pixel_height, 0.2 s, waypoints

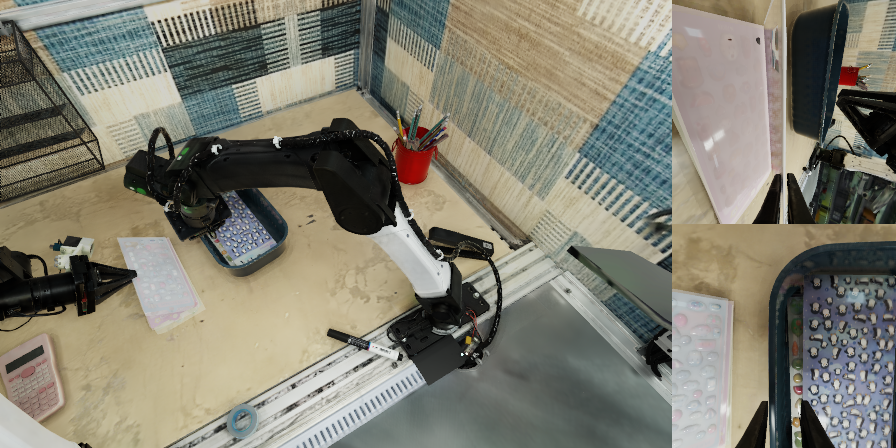R -273 605 428, -25 92 29, 80 3 60, 25. L -403 628 327, 76 44 48, 38 -90 24, 5. Camera 701, 0 81 58, 100 0 0

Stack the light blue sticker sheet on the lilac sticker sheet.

R200228091502503500499 L130282062501499496495
